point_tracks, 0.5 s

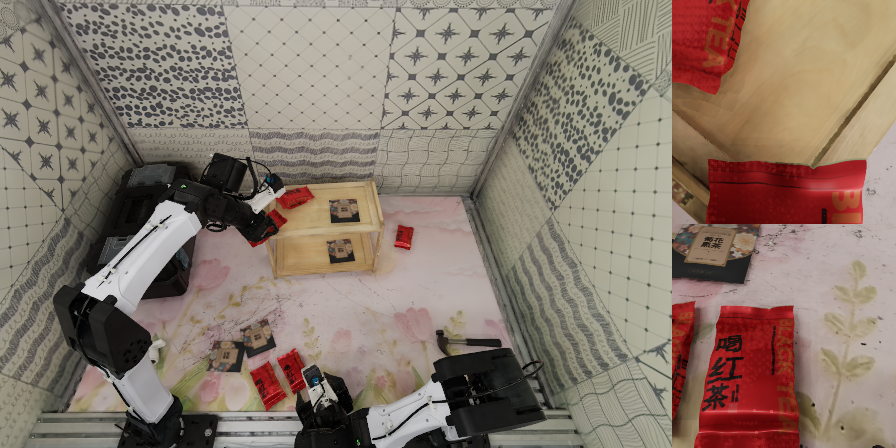R -51 376 765, -44 -21 87, 85 -40 33, 70. L -167 1 805, 41 21 89, 68 58 -45, 50. Camera 882, 2 -63 -78
0: (337.1, 425.4, 0.661)
1: (296.7, 398.0, 0.751)
2: (330.9, 376.0, 0.780)
10: (233.6, 212.6, 0.699)
11: (275.9, 233.1, 0.790)
12: (259.0, 216.4, 0.821)

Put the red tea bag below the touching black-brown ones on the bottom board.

0: (331.3, 432.8, 0.651)
1: (290.4, 402.6, 0.739)
2: (325.7, 380.1, 0.769)
10: (241.7, 201.7, 0.710)
11: (285.6, 222.1, 0.793)
12: (273.2, 205.7, 0.825)
